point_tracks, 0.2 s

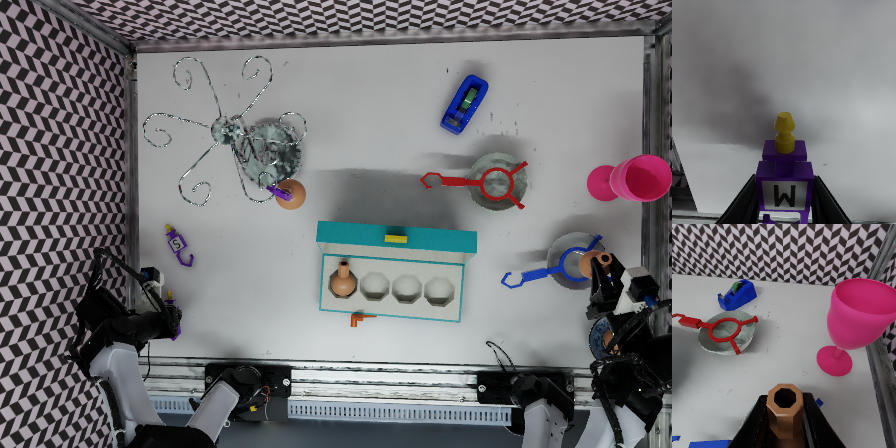R 477 69 862, -16 -91 39, 97 -21 -9, 22. L -369 204 1077, 12 -1 99, 99 -10 -12, 31. Camera 1071, -10 2 -99
0: (630.6, 329.9, 0.815)
1: (591.8, 265.4, 0.864)
2: (616.0, 260.6, 0.860)
10: (142.3, 327.3, 0.958)
11: (181.1, 314.6, 1.074)
12: (159.2, 316.4, 1.080)

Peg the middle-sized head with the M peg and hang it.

0: (630.6, 329.9, 0.815)
1: (593.7, 265.0, 0.864)
2: (614.0, 261.0, 0.860)
10: (140.6, 324.7, 0.948)
11: (171.7, 314.3, 1.067)
12: (163.4, 311.1, 1.069)
